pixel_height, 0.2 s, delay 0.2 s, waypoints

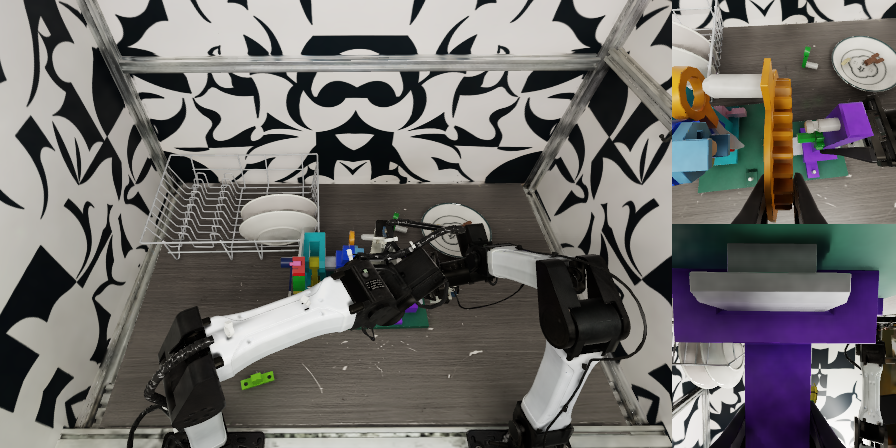R 174 791 459, -93 38 -2, 2 0 -100, 36. L 94 652 402, 7 68 73, 100 -2 -7, 15. Camera 887, 1 78 63, 100 -1 0

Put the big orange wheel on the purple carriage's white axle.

R405283096500500500486 L383273216504490503486
